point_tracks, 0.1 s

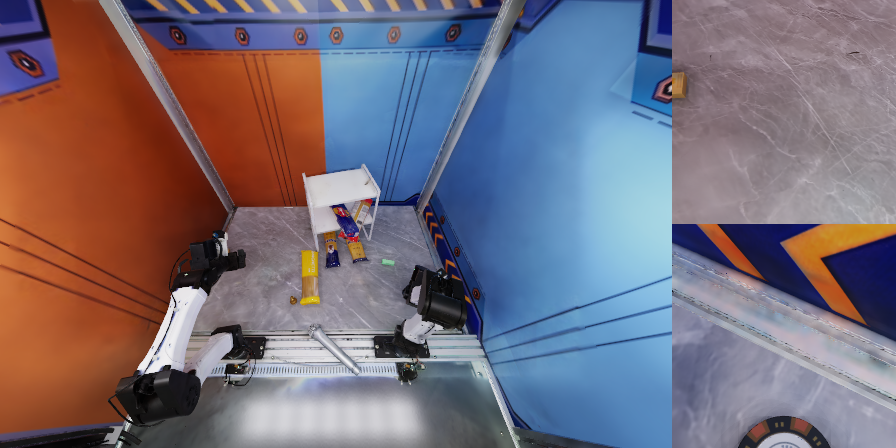R 436 282 902, 73 9 68, 47 64 -60, 65. L -410 128 785, -10 -10 99, 99 -12 9, 87. Camera 890, -1 -65 -76
0: (420.4, 289.4, 0.821)
1: (425.1, 278.5, 0.928)
2: (439.4, 294.0, 0.877)
10: (217.4, 265.9, 0.666)
11: (246.2, 254.6, 0.790)
12: (218.1, 258.2, 0.780)

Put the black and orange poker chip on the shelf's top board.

0: (420.2, 290.3, 0.828)
1: (424.3, 278.4, 0.936)
2: (438.6, 293.5, 0.888)
10: (217.3, 265.8, 0.666)
11: (246.2, 254.5, 0.790)
12: (218.0, 258.2, 0.780)
